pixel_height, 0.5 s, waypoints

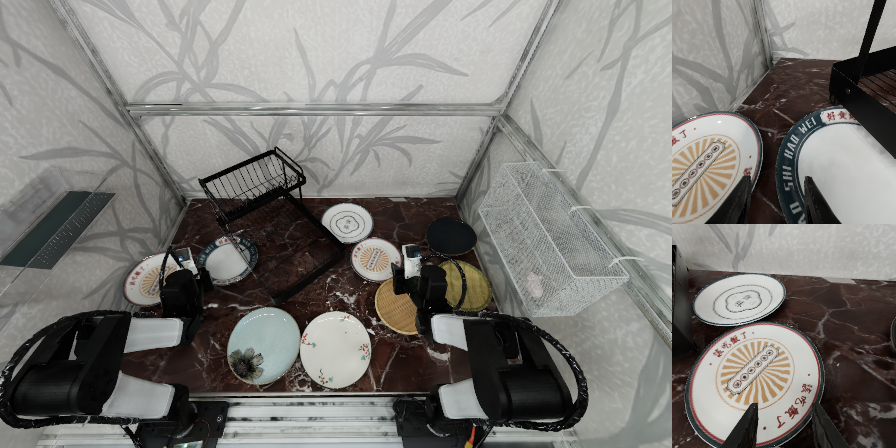R 196 711 426, -21 40 89, 98 3 21, 38. L -433 704 412, -39 33 86, 92 13 37, 37. Camera 795, 0 77 64, 100 0 0

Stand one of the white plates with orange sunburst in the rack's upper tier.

R393296087457479552499 L173285082467536555499
